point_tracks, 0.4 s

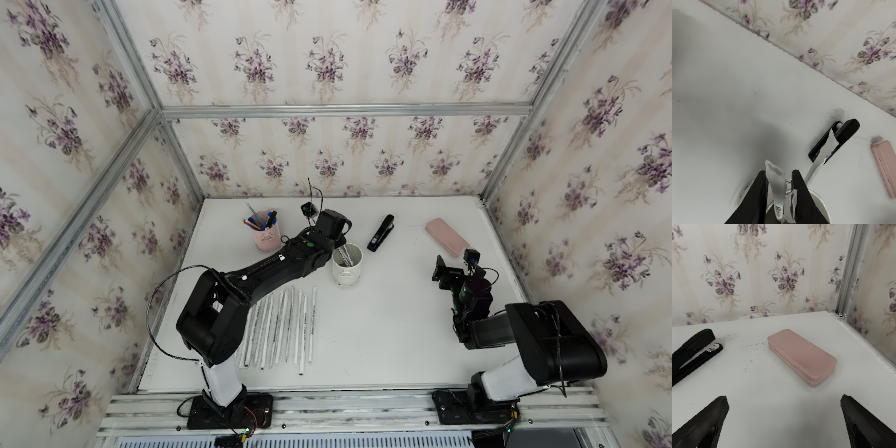R 356 112 900, 12 -64 76, 99 12 -5, 84. L -21 30 908, 11 -20 97, 87 -46 -19, 17. Camera 877, 0 -65 -76
0: (462.6, 293.6, 0.809)
1: (437.0, 258.9, 0.903)
2: (471.8, 263.3, 0.898)
10: (323.1, 244.6, 0.791)
11: (334.3, 231.3, 0.904)
12: (323.8, 236.8, 0.911)

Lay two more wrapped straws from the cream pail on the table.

0: (462.6, 293.5, 0.809)
1: (436.9, 258.8, 0.903)
2: (471.8, 263.3, 0.898)
10: (322.9, 242.6, 0.797)
11: (333.5, 230.2, 0.911)
12: (325.6, 234.4, 0.916)
